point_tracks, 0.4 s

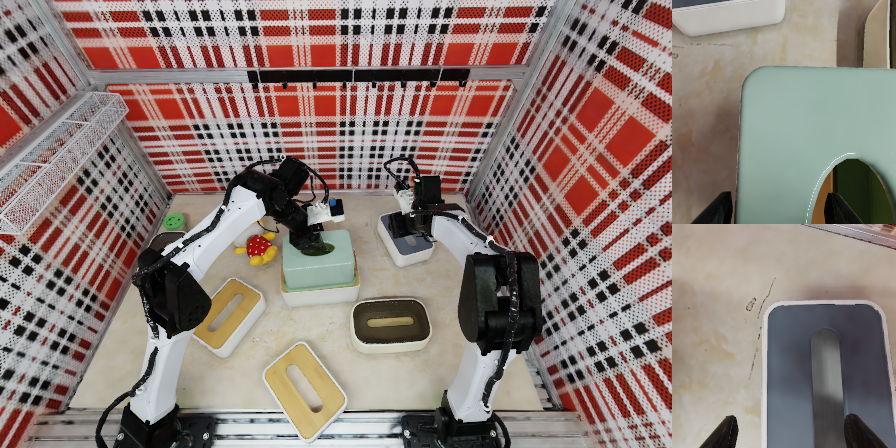R 191 0 866, -17 6 98, 95 -24 18, 63. L -40 39 764, 54 50 67, 10 76 -64, 51. Camera 795, -1 -64 -77
0: (418.9, 220.8, 0.748)
1: (387.8, 227.3, 0.859)
2: (413.5, 220.4, 0.874)
10: (291.0, 215.2, 0.683)
11: (321.7, 250.3, 0.741)
12: (319.9, 228.6, 0.787)

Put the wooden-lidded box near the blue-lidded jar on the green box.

0: (418.9, 220.8, 0.748)
1: (387.6, 227.3, 0.859)
2: (413.4, 220.4, 0.874)
10: (271.0, 209.5, 0.628)
11: (308.1, 247.1, 0.686)
12: (303.5, 220.5, 0.739)
